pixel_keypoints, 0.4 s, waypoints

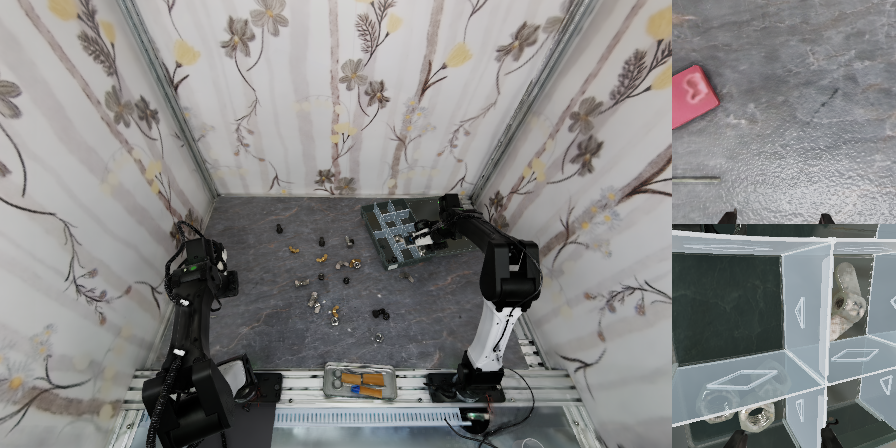R 316 67 1004, -25 34 90, -23 -93 29, 32. L -321 188 806, -7 30 95, 98 -13 12, 40. Camera 884, 2 -63 -77

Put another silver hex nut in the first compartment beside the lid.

R588507447570532451570516453 L377589500403593501380597499
